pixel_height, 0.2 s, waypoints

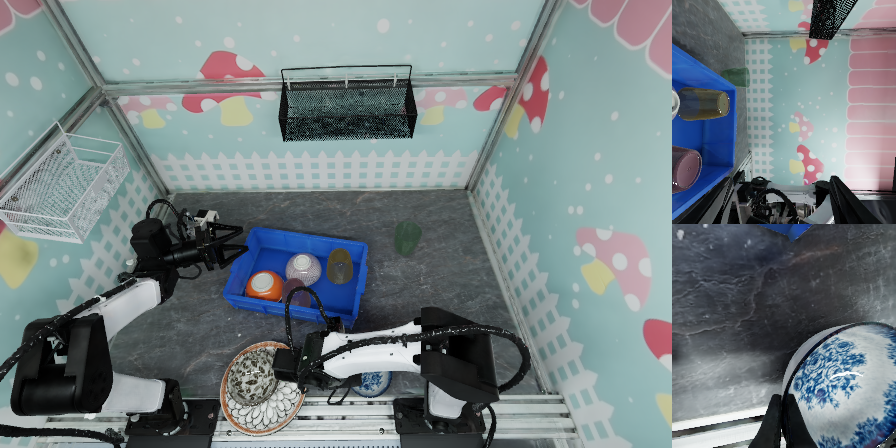R 15 822 215, 23 94 24, 97 -24 2, 4. L -236 624 460, 94 5 34, 6 -100 -2, 68. Camera 880, -1 77 63, 100 1 0

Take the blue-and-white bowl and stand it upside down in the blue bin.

R346371063502499503496 L240240255500500500501
